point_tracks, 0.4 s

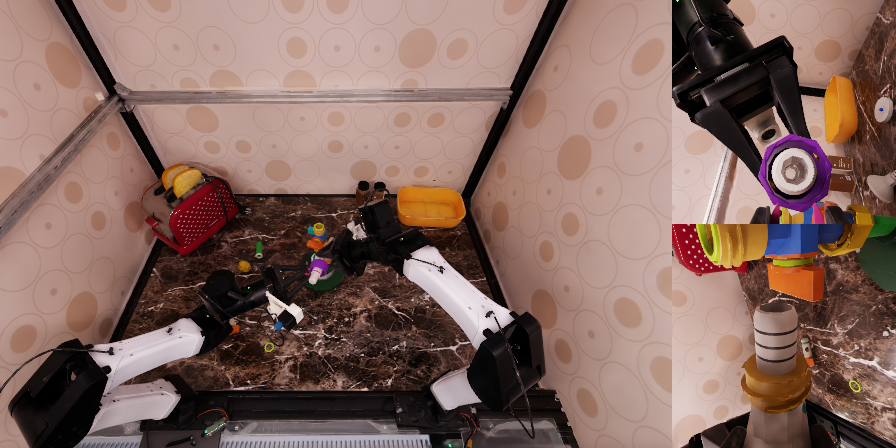R -25 83 759, -78 21 59, 53 72 45, 31. L -79 121 732, 90 -34 28, 6 73 68, 26. Camera 878, 1 -64 -77
0: (366.9, 250.1, 0.688)
1: (320.3, 250.9, 0.747)
2: (331.5, 264.6, 0.770)
10: (253.7, 295.3, 0.698)
11: (304.0, 280.5, 0.748)
12: (301.4, 268.7, 0.717)

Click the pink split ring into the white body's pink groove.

0: (366.8, 250.2, 0.688)
1: (321.3, 252.3, 0.749)
2: (330.3, 263.3, 0.767)
10: (255.3, 295.6, 0.697)
11: (305.6, 280.4, 0.745)
12: (303.1, 269.3, 0.716)
